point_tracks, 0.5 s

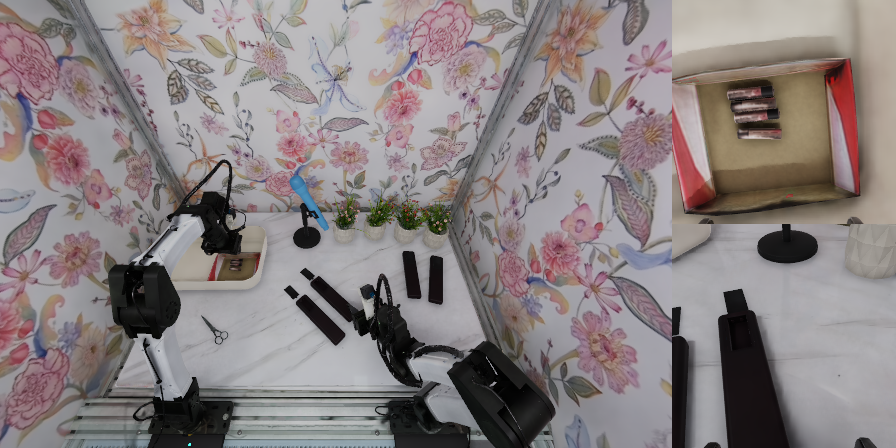R 69 244 835, -46 -34 82, 88 -34 35, 59. L -358 89 910, 1 46 89, 100 7 -5, 60. Camera 870, 0 -68 -73
0: (381.3, 328.4, 0.737)
1: (347.3, 308.5, 0.822)
2: (369.0, 297.2, 0.849)
10: (215.2, 235.4, 0.804)
11: (241.4, 251.3, 0.908)
12: (218.3, 249.6, 0.912)

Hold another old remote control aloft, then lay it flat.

0: (412.2, 311.6, 0.772)
1: (386.4, 292.5, 0.884)
2: (409.9, 290.1, 0.892)
10: (235.0, 263.4, 0.734)
11: (257.8, 291.0, 0.809)
12: (239.1, 279.0, 0.840)
